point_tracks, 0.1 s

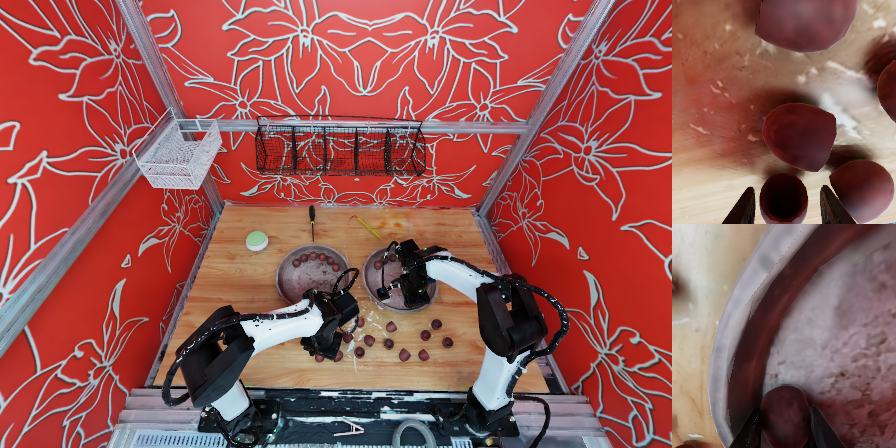R 241 252 892, 1 66 75, -13 -74 66, 28. L -40 366 788, -3 69 72, 94 26 -21, 43. Camera 861, 1 -66 -75
0: (417.1, 282.4, 0.803)
1: (411.6, 307.7, 0.876)
2: (407.1, 294.0, 0.908)
10: (321.9, 333.8, 0.701)
11: (332.5, 354.3, 0.781)
12: (312.2, 346.6, 0.794)

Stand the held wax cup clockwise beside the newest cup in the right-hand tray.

0: (415.7, 281.4, 0.810)
1: (410.2, 306.1, 0.885)
2: (406.2, 294.0, 0.913)
10: (321.3, 334.6, 0.706)
11: (331.3, 356.4, 0.783)
12: (311.4, 348.6, 0.796)
